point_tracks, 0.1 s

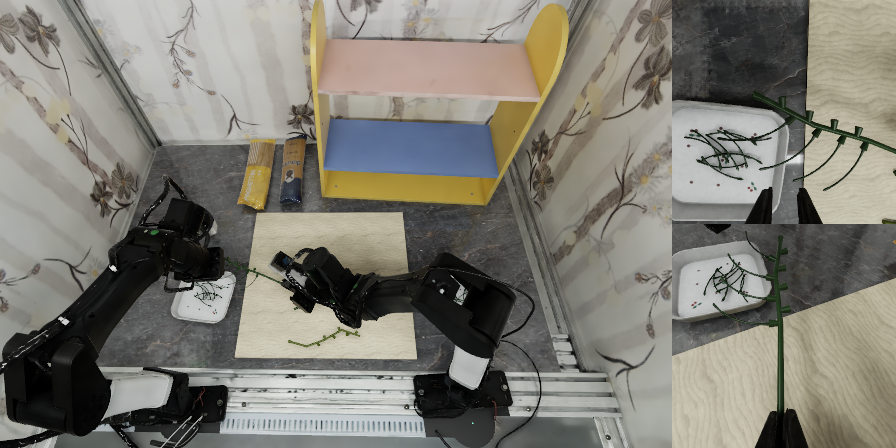R -118 144 896, -74 4 68, 40 -78 48, 4. L -276 110 866, 17 31 93, 98 -9 -15, 16. Camera 894, -3 -54 -84
0: (322.3, 288.0, 0.815)
1: (284.3, 288.5, 0.891)
2: (288.9, 280.0, 0.902)
10: (189.1, 260.0, 0.754)
11: (224.4, 271.0, 0.864)
12: (209.6, 272.1, 0.869)

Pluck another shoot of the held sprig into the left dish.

0: (322.8, 288.3, 0.817)
1: (285.2, 288.0, 0.894)
2: (289.1, 280.8, 0.903)
10: (204.4, 260.2, 0.761)
11: (245.2, 275.0, 0.858)
12: (233.7, 269.7, 0.875)
